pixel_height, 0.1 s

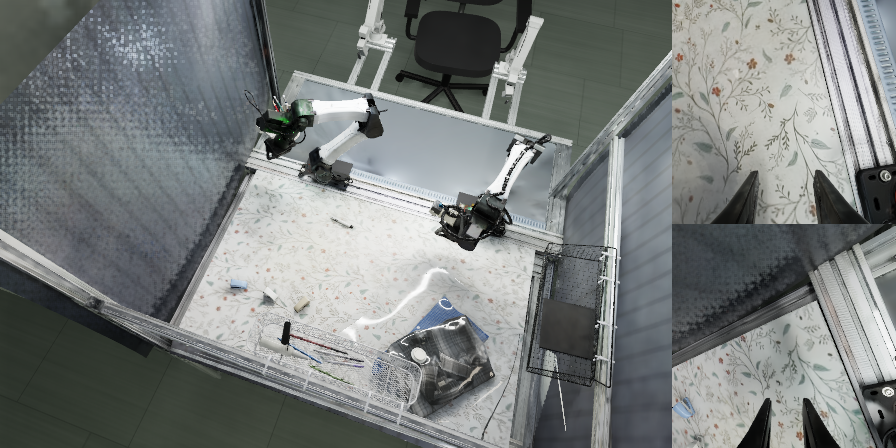R -227 1265 906, -49 87 -2, 61 36 70, 24. L 362 1323 648, -50 82 28, 48 0 88, 38. Camera 1448, 0 89 45, 100 0 0

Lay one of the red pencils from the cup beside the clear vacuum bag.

R277147194500510491499 L441228125500500500501
